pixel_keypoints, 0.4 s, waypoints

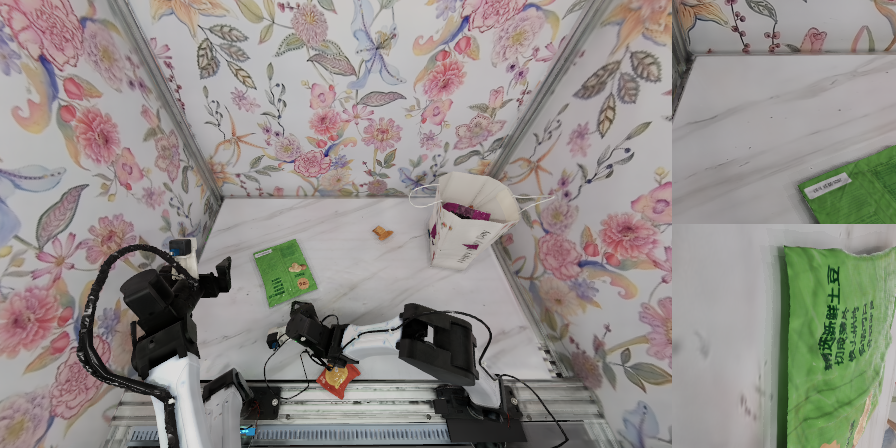R -121 259 777, -49 -23 84, -24 -89 -38, 25. L -316 94 624, 0 -51 86, 100 -1 0, 94. Camera 799, 0 -64 -77

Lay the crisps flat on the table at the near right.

R478659533465635530460615527
